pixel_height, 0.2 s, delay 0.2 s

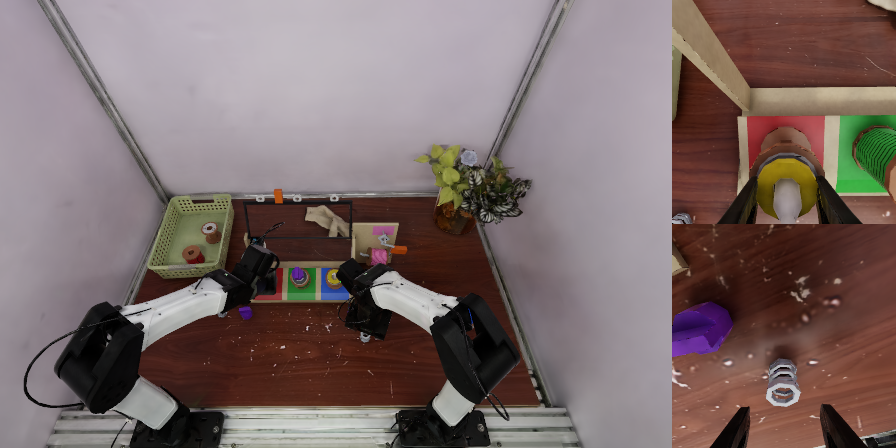R 72 843 327, 0 100 -3, 93 -2 -37, 49. L -212 801 464, 0 79 61, 100 0 0, 39. Camera 900, -1 77 63, 100 1 0

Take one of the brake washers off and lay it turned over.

R366327070503500502501 L262276119500500500461
